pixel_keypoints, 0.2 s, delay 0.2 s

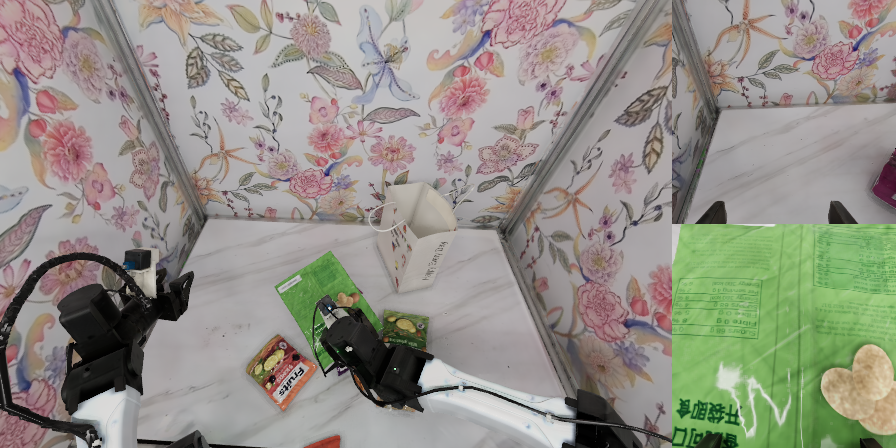R 6 227 692, -33 -15 93, 79 -58 18, 62. L -337 109 634, 13 -49 86, 99 10 -9, 58. Camera 834, 0 -69 -72

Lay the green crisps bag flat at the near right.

R547699501507671495533640499 L301642500357580501326574500
